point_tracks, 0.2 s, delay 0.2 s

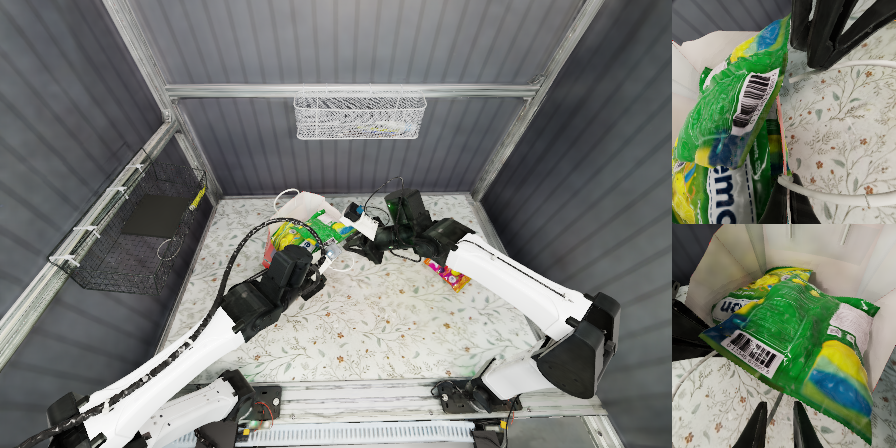R 35 51 642, -78 17 61, 32 -73 61, 16. L -52 102 642, 33 -21 92, 64 77 -5, 2. Camera 797, 0 -63 -78
0: (391.7, 237.7, 0.569)
1: (347.4, 249.3, 0.631)
2: (351.3, 238.5, 0.653)
10: (293.4, 283.4, 0.531)
11: (318.5, 266.7, 0.641)
12: (313.1, 260.1, 0.642)

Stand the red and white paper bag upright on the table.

0: (386.4, 234.4, 0.575)
1: (342.8, 245.6, 0.637)
2: (346.8, 235.3, 0.658)
10: (293.1, 281.7, 0.534)
11: (316.9, 264.1, 0.645)
12: (312.0, 258.2, 0.645)
